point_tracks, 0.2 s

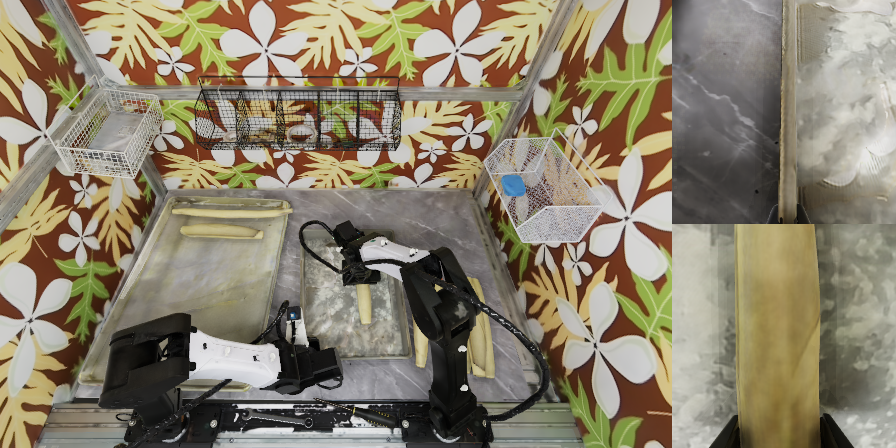R 76 159 972, 10 40 91, 99 -7 -8, 38. L -87 298 851, -1 -8 100, 99 -10 0, 8. Camera 881, 0 -63 -78
0: (360.5, 266.8, 0.863)
1: (352.1, 278.9, 0.974)
2: (371.8, 277.7, 0.970)
10: (296.7, 363.7, 0.731)
11: (307.3, 339.8, 0.851)
12: (296.4, 340.9, 0.851)

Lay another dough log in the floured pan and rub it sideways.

0: (330.4, 268.3, 0.866)
1: (330.7, 281.3, 0.975)
2: (337.5, 280.9, 0.974)
10: (293.8, 365.8, 0.737)
11: (300.9, 343.5, 0.857)
12: (293.1, 344.2, 0.856)
